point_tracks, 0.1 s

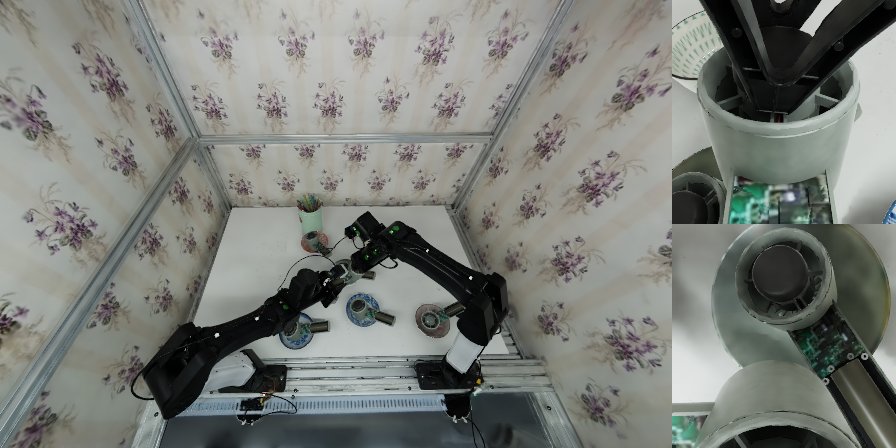R 78 137 811, -27 44 86, 80 -39 45, 31. L 13 188 808, 69 -18 70, 58 72 -38, 36. Camera 896, 1 -65 -76
0: (373.9, 252.8, 0.708)
1: (353.6, 268.5, 0.799)
2: (365.0, 261.5, 0.822)
10: (312.7, 294.1, 0.723)
11: (344.8, 287.2, 0.797)
12: (335.0, 273.6, 0.818)

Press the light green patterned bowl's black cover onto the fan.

0: (372.2, 256.6, 0.724)
1: (356.3, 269.5, 0.822)
2: (360.8, 266.7, 0.831)
10: (312.7, 293.7, 0.722)
11: (342.1, 282.3, 0.801)
12: (338.7, 277.4, 0.809)
